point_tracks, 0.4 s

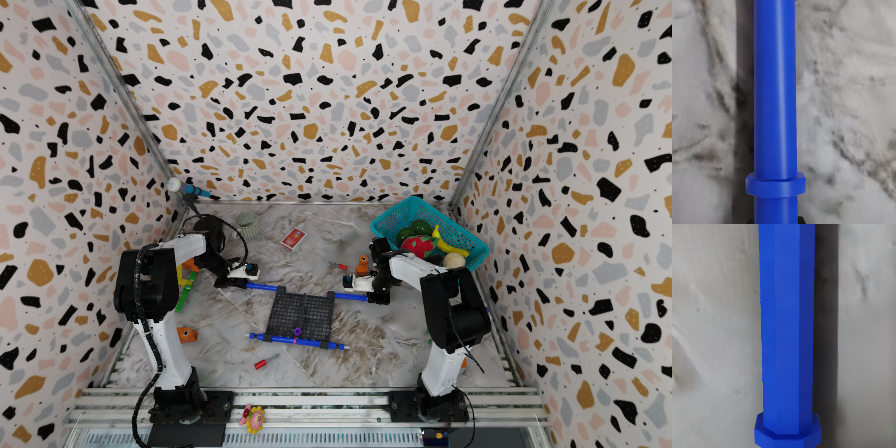R 114 243 932, -23 61 76, 11 -76 64, 16. L -311 205 962, 45 62 64, -12 76 -64, 16. Camera 889, 1 -64 -76
0: (383.8, 281.4, 0.841)
1: (370.4, 303.2, 0.920)
2: (370.8, 293.1, 0.943)
10: (218.8, 265.9, 0.885)
11: (242.6, 289.1, 0.951)
12: (246.0, 279.7, 0.973)

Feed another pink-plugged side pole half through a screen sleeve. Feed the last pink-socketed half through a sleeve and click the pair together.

0: (372.7, 280.6, 0.842)
1: (359.4, 299.9, 0.926)
2: (359.7, 294.2, 0.939)
10: (229.4, 267.4, 0.883)
11: (253.8, 288.4, 0.952)
12: (255.6, 283.1, 0.965)
